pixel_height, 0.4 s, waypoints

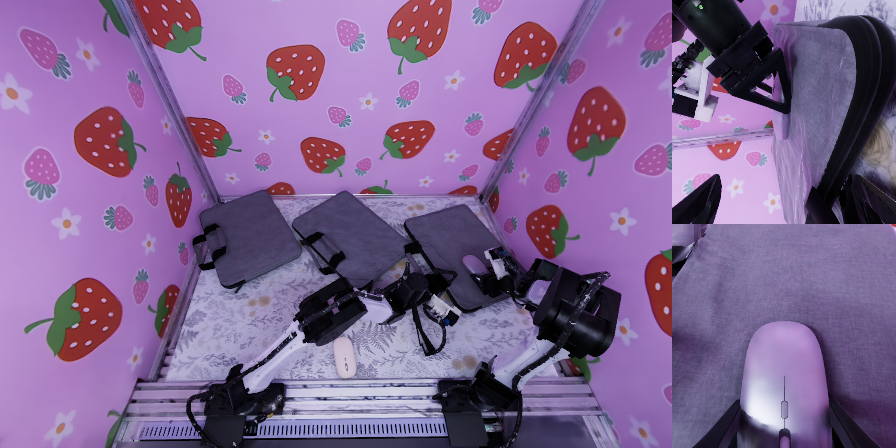R 478 834 474, -32 60 73, 92 0 40, 58. L 341 812 427, 87 22 44, -20 98 -10, 92. Camera 879, -1 77 64, 100 1 0

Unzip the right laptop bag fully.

R481277033494501498494 L447284067499498500502
